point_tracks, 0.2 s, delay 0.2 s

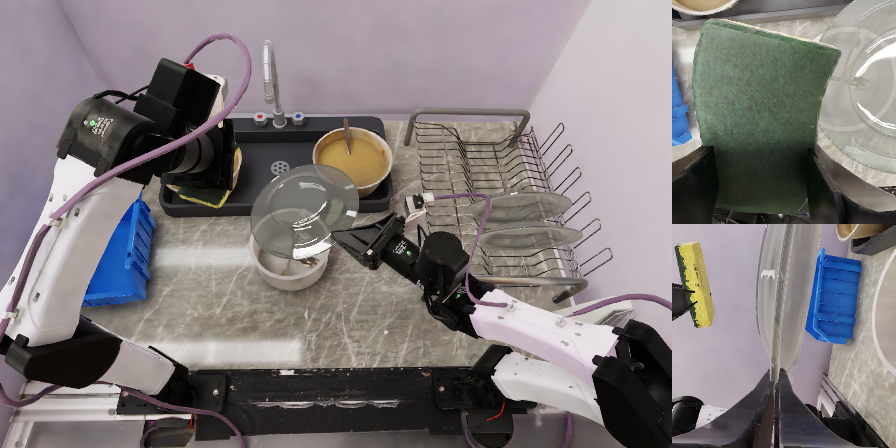R 9 15 715, -76 -55 35, 11 41 90, 4. L -204 -80 638, -3 -14 99, 99 10 5, 53. Camera 860, 2 -51 -86
0: (395.0, 272.5, 0.673)
1: (340.2, 229.8, 0.704)
2: (341.5, 235.2, 0.726)
10: (182.3, 175.9, 0.519)
11: (231.3, 176.5, 0.639)
12: (185.4, 171.6, 0.636)

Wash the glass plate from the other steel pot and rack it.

0: (420.9, 261.7, 0.668)
1: (365.8, 223.8, 0.720)
2: (367.9, 229.0, 0.737)
10: (149.8, 183.7, 0.541)
11: (197.7, 183.0, 0.661)
12: (167.3, 179.9, 0.660)
